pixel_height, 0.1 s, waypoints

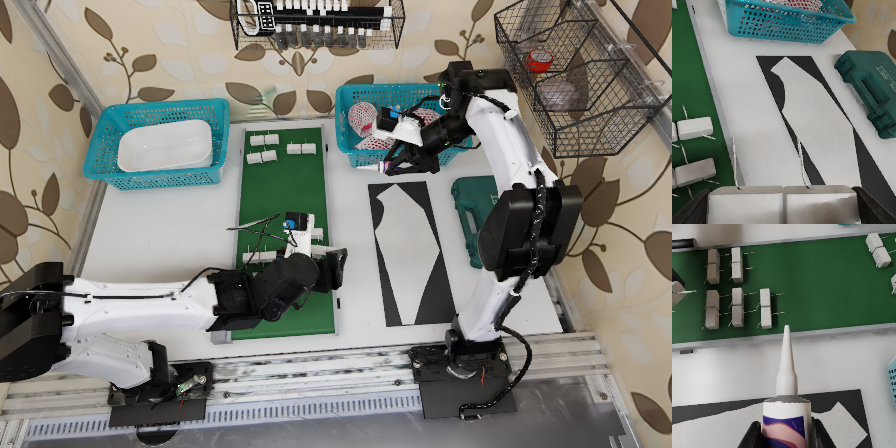R 107 604 507, -68 73 2, 3 1 100, 25. L -24 683 353, 46 48 75, 88 -37 -31, 76. Camera 851, 0 85 52, 100 0 0

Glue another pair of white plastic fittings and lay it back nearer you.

R391165245500500500475 L312278113472469521484
